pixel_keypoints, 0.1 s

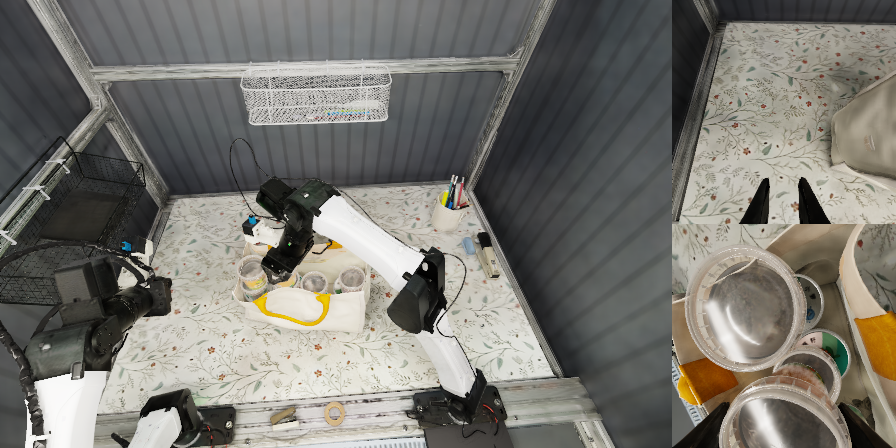R -127 105 713, -37 64 67, 38 -56 74, 69. L -361 125 636, -5 -15 99, 100 -6 4, 21. Camera 825, -1 -65 -76

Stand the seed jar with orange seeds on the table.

R469506453440571463459537458 L291626500339588500315591500
